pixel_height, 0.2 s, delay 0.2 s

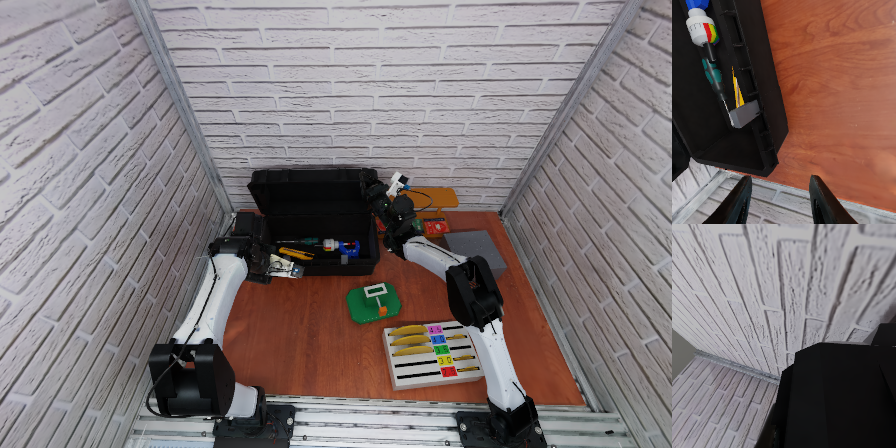R 75 584 699, -47 -30 83, -2 94 33, 7. L -201 701 443, 9 91 40, -22 41 -89, 41. Camera 894, -1 76 65, 100 2 0

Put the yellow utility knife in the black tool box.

R363177311500500500499 L261276193501493506501
